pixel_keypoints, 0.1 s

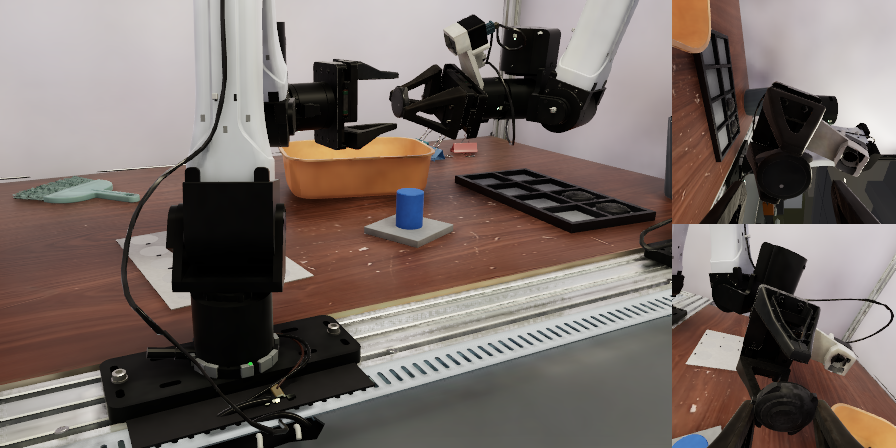R 92 -159 816, -95 11 -31, -31 -61 73, 39. L 64 -159 800, 88 -15 44, 0 -95 -31, 59. Camera 266, 0 -95 -32

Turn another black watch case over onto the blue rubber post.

R648314500577335502562307498 L477328507559272510557367510
